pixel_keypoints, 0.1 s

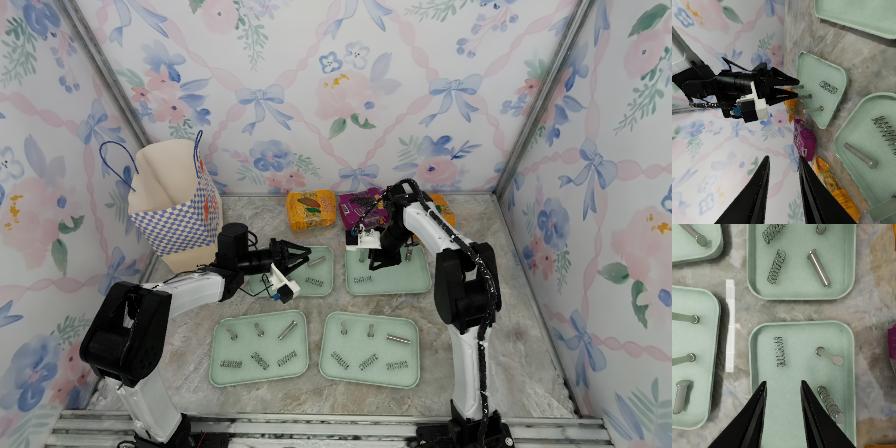R 102 104 939, -38 61 70, 0 -75 66, 35. L -79 81 874, 93 -10 36, -22 64 73, 30. Camera 878, -3 -64 -76

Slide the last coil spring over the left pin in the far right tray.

R556519503536574497533545503 L422557500468556503471537496
